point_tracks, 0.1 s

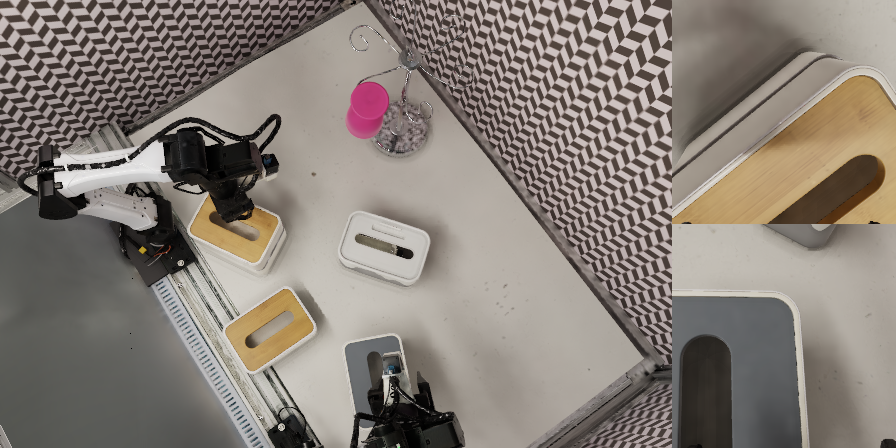R 123 299 1160, 7 -41 91, 97 -18 -16, 68. L -198 -45 1262, 22 32 92, 45 81 -38, 68. Camera 1380, 0 -26 -96
0: (402.2, 425.7, 1.050)
1: (377.8, 384.3, 1.167)
2: (423.6, 377.7, 1.152)
10: (217.1, 180.0, 1.152)
11: (248.6, 219.3, 1.246)
12: (232.2, 185.7, 1.279)

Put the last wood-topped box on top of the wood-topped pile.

0: (404.4, 425.8, 1.044)
1: (379.3, 384.3, 1.160)
2: (426.0, 377.6, 1.146)
10: (224.8, 194.3, 1.137)
11: (257.6, 231.9, 1.231)
12: (239.1, 198.4, 1.265)
